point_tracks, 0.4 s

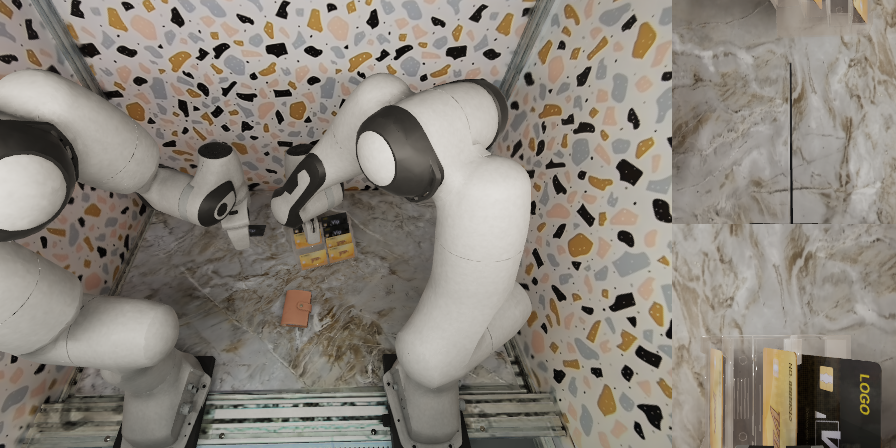R -88 14 968, 0 69 72, -29 -69 66, 5. L -265 11 889, -4 59 80, 29 78 -56, 1. Camera 868, 2 -65 -76
0: (304.7, 199.4, 0.882)
1: (308.3, 231.4, 0.960)
2: (306.4, 225.8, 0.976)
10: (232.5, 200.3, 0.793)
11: (242.3, 231.0, 0.883)
12: (241.4, 225.2, 0.895)

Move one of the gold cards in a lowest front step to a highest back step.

0: (311.7, 222.0, 0.846)
1: (313.2, 248.2, 0.939)
2: (310.9, 240.7, 0.953)
10: (232.5, 200.3, 0.793)
11: (242.3, 230.9, 0.884)
12: (241.4, 225.3, 0.895)
